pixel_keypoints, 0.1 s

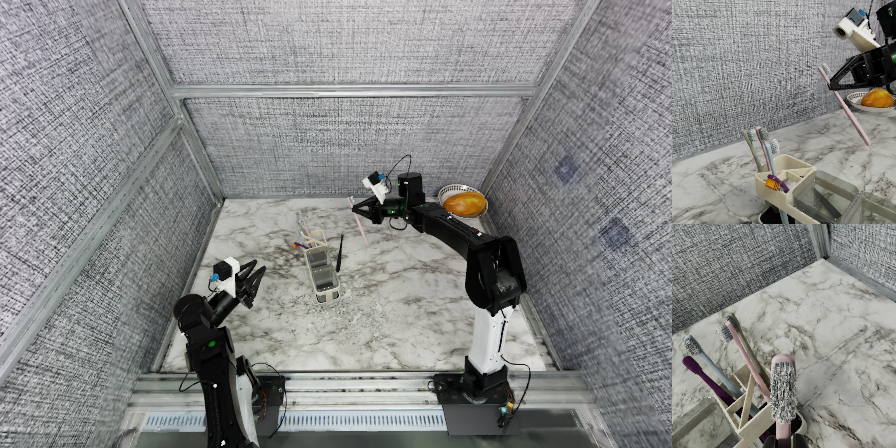R 65 -48 860, -92 1 40, 35 -47 81, 5. L -205 113 699, 56 -66 50, 83 43 -36, 29. Camera 853, -1 -65 -76

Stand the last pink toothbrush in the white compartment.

R550464479510466448510461439 L386621500430573498414557502
